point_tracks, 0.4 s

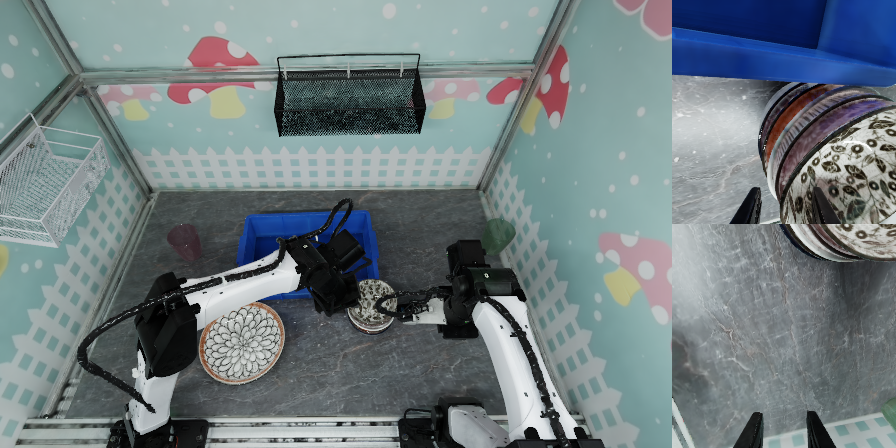R 235 209 766, 0 46 89, -1 -89 46, 29. L 31 192 834, 38 54 75, 91 -38 -19, 29. Camera 884, 0 -64 -77
0: (462.6, 306.8, 0.659)
1: (446.8, 332.6, 0.754)
2: (443.3, 309.7, 0.777)
10: (328.9, 285.0, 0.744)
11: (358.6, 302.4, 0.829)
12: (339.5, 309.4, 0.838)

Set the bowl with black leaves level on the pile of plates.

0: (462.6, 306.8, 0.659)
1: (446.8, 332.6, 0.755)
2: (443.4, 309.9, 0.777)
10: (328.7, 284.7, 0.742)
11: (357.8, 302.3, 0.828)
12: (340.5, 308.6, 0.836)
